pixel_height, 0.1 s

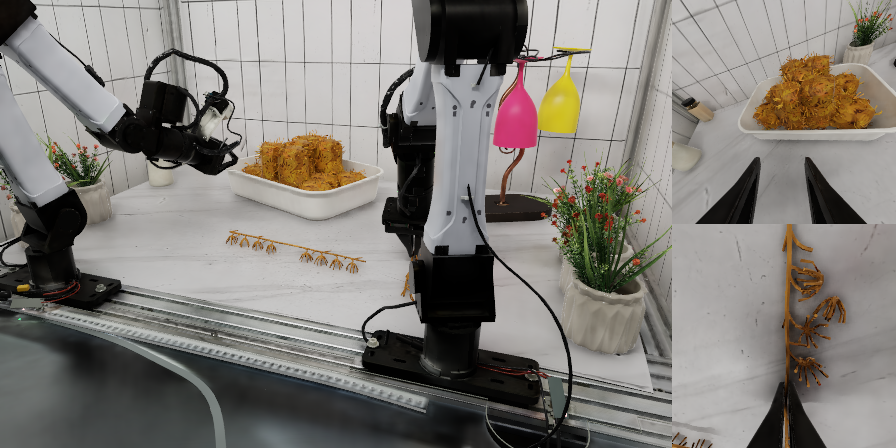R 136 371 800, 7 96 26, 97 -1 -24, 3. L -230 251 1003, 45 36 82, 80 24 -55, 42. Camera 385, 0 37 93, 100 1 0

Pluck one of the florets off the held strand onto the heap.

R413248017501500500497 L225156134500500500499
